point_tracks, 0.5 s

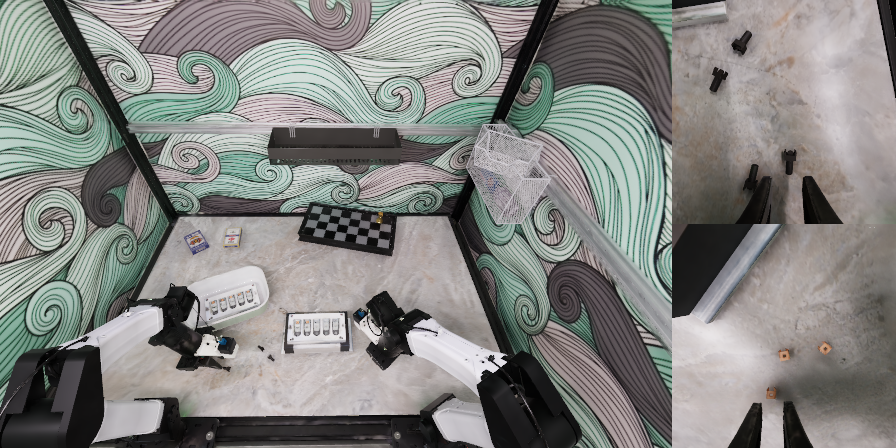R 118 349 806, -14 56 82, 74 -49 46, 15. L -305 358 775, 46 68 58, -14 69 -71, 22. Camera 854, 1 -69 -72
0: (392.6, 342.2, 0.708)
1: (375.1, 357.2, 0.798)
2: (383.9, 348.2, 0.814)
10: (184.7, 340.6, 0.705)
11: (215.8, 369.6, 0.760)
12: (222.5, 353.3, 0.789)

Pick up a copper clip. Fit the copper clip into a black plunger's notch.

0: (391.6, 342.0, 0.712)
1: (373.2, 356.8, 0.801)
2: (381.9, 348.1, 0.818)
10: (187.5, 344.6, 0.718)
11: (219.2, 373.1, 0.770)
12: (226.4, 356.8, 0.799)
